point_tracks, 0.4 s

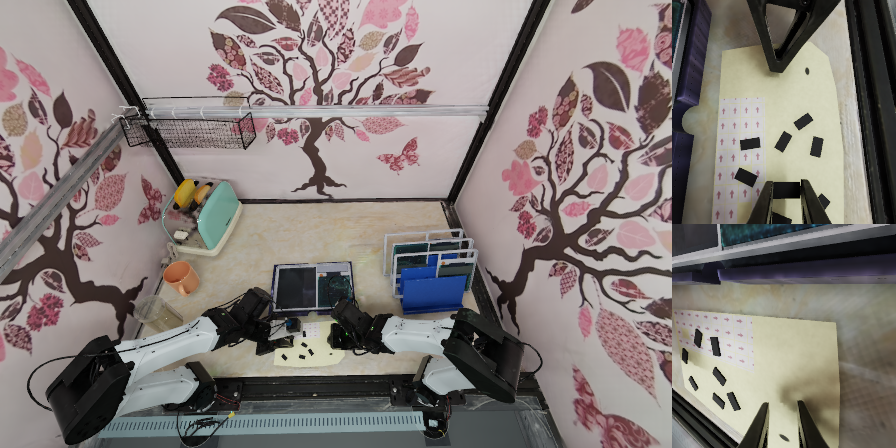R -10 355 839, -51 43 74, 86 25 45, 19. L -139 346 812, 64 50 59, 3 75 -66, 18. Camera 892, -1 -64 -77
0: (354.7, 334.9, 0.750)
1: (327.0, 339.7, 0.830)
2: (338.1, 340.4, 0.848)
10: (256.4, 330.2, 0.741)
11: (288.5, 348.0, 0.799)
12: (289.7, 334.5, 0.824)

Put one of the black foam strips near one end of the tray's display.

0: (355.0, 335.4, 0.750)
1: (327.7, 339.9, 0.832)
2: (338.7, 340.6, 0.849)
10: (269.1, 308.6, 0.754)
11: (300.7, 326.5, 0.812)
12: (301.5, 315.3, 0.834)
